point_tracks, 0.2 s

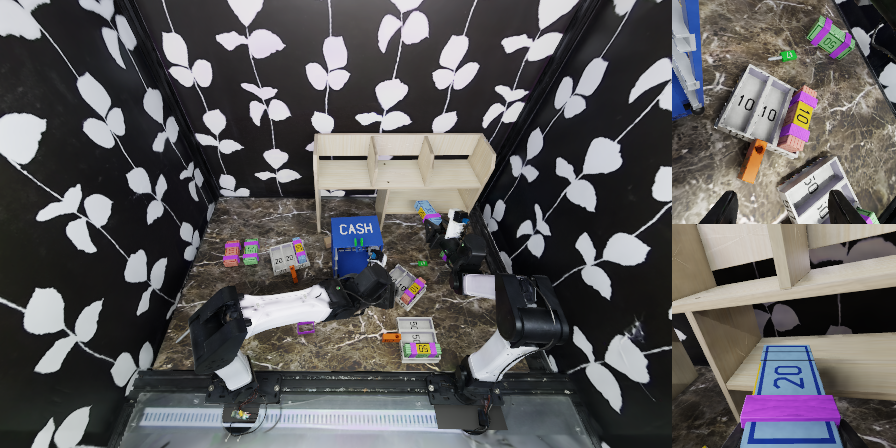R 326 -7 915, -28 -72 64, 94 -8 32, 51. L 145 188 794, 59 5 81, 81 6 -59, 56. Camera 883, 1 -64 -77
0: (453.3, 249.7, 0.838)
1: (424.6, 222.7, 0.904)
2: (442.2, 221.1, 0.927)
10: (365.5, 295.4, 0.697)
11: (398.4, 291.4, 0.771)
12: (374.5, 286.2, 0.816)

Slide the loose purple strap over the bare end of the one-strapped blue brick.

0: (447.8, 249.2, 0.810)
1: (420.3, 219.7, 0.868)
2: (433.3, 219.2, 0.893)
10: (353.8, 292.1, 0.673)
11: (390.5, 284.7, 0.743)
12: (366.6, 283.9, 0.790)
